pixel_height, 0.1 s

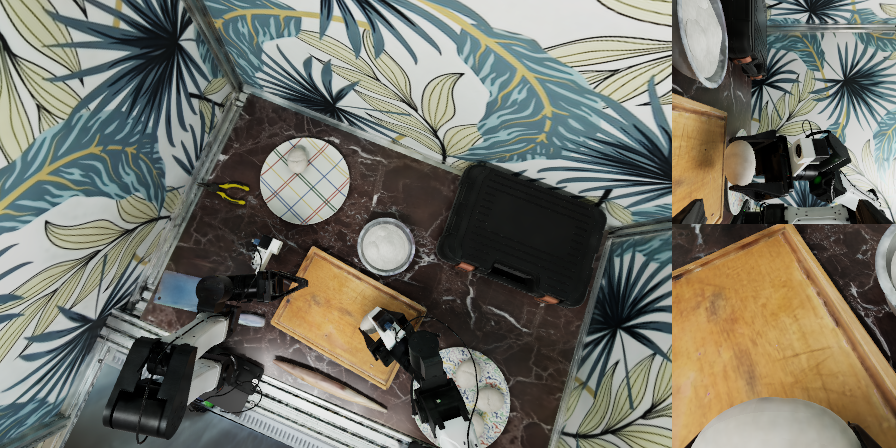R 94 828 -115, -55 67 49, 75 14 65, 67. L -77 757 -22, 100 0 5, 0 -100 0, 83. Camera 909, 0 99 15, 100 0 0

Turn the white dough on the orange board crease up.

R376318127529491521489 L315291152499510500501
